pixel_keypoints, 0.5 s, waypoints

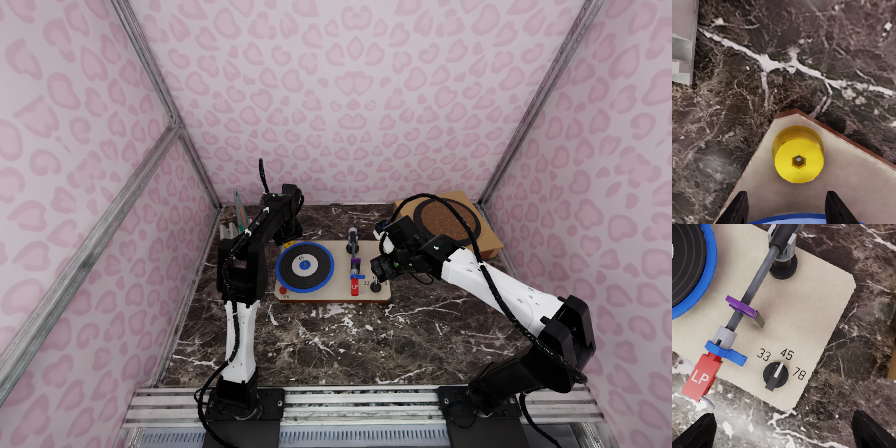R 147 115 811, -23 21 95, 88 -37 30, 83. L -175 59 997, -12 47 87, 87 -38 32, 46. Camera 888, -1 -65 -76

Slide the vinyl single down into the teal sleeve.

R570554500534571498565547502 L445509432458521443442523459
